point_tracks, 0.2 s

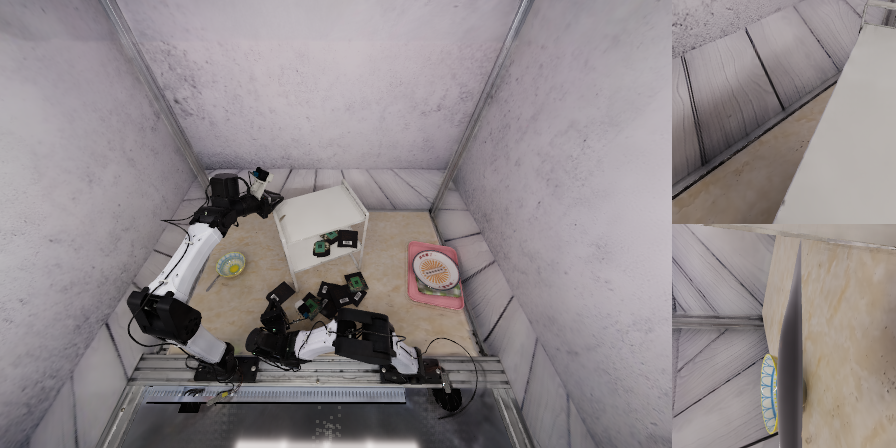R -218 277 794, -28 -55 79, 19 77 61, 5. L -198 -91 775, 64 -28 71, 73 51 -46, 12. Camera 893, 0 -66 -75
0: (276.9, 334.2, 0.700)
1: (273.0, 300.5, 0.787)
2: (275.6, 304.5, 0.802)
10: (246.2, 205.3, 0.690)
11: (281.4, 199.8, 0.768)
12: (275.7, 195.5, 0.783)

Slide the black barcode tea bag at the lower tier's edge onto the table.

0: (281.9, 337.2, 0.686)
1: (274.0, 304.8, 0.774)
2: (275.9, 308.1, 0.785)
10: (248.0, 209.9, 0.705)
11: (282.2, 206.7, 0.787)
12: (276.7, 202.8, 0.802)
